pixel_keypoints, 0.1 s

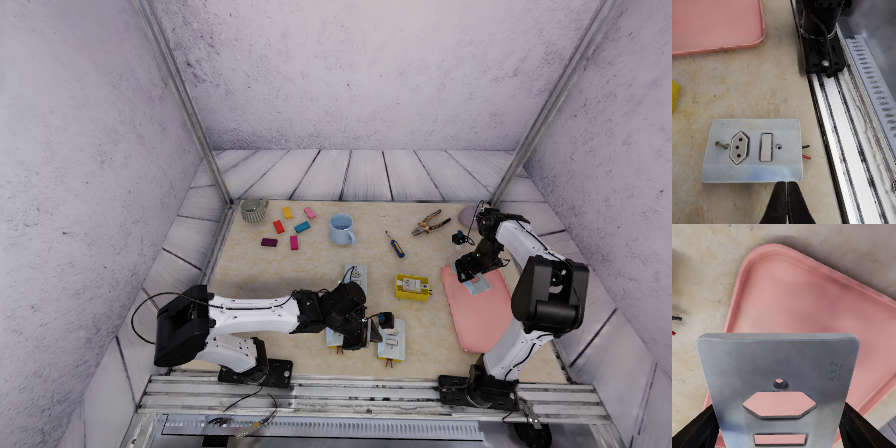R 433 162 903, 1 67 74, 92 -29 25, 75. L 109 302 746, 75 51 42, -15 75 -65, 0. Camera 890, 0 -65 -76

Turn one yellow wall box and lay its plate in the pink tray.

R668544519639575534665575506 L508645500
